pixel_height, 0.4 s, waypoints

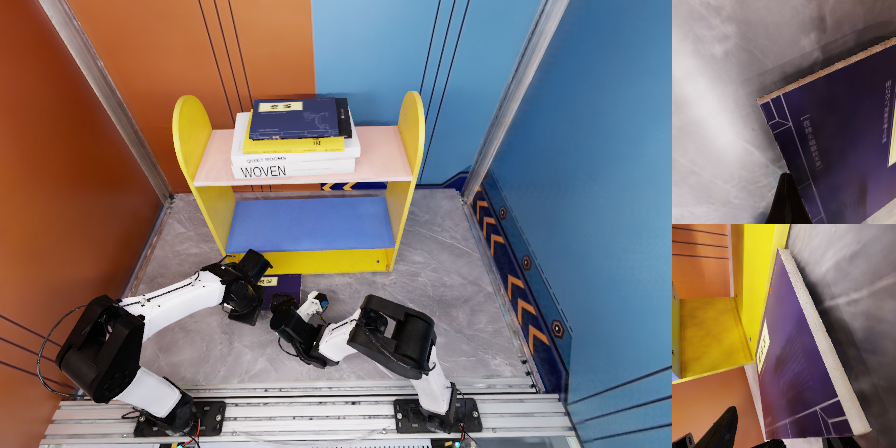R -162 828 397, -48 44 76, 25 90 -36, 59. L -228 831 379, 5 99 16, 25 -17 95, 0. Camera 873, 0 77 64, 100 0 0

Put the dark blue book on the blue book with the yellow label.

R280305052503501519468 L256310050524498495501
